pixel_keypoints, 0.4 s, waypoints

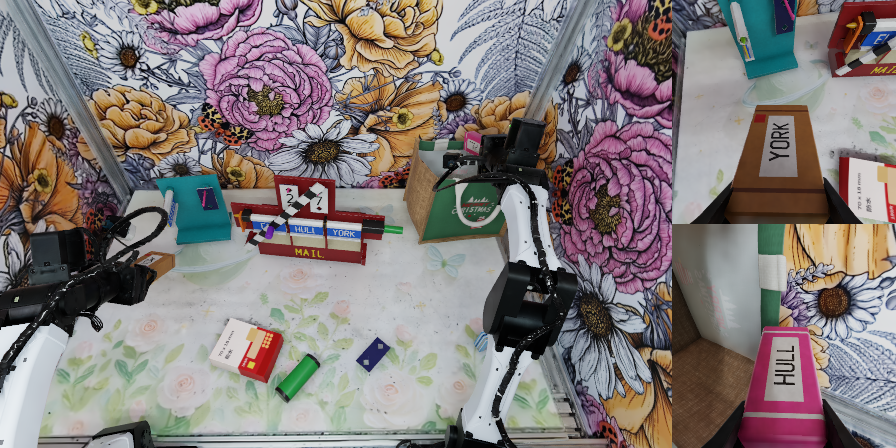R 354 -176 922, 4 -43 90, -7 -90 -43, 48. L -385 96 759, 10 -6 99, 99 12 -9, 56. Camera 885, 1 -65 -76

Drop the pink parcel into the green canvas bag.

R667411500648417506650360494 L254605484312588491280585485
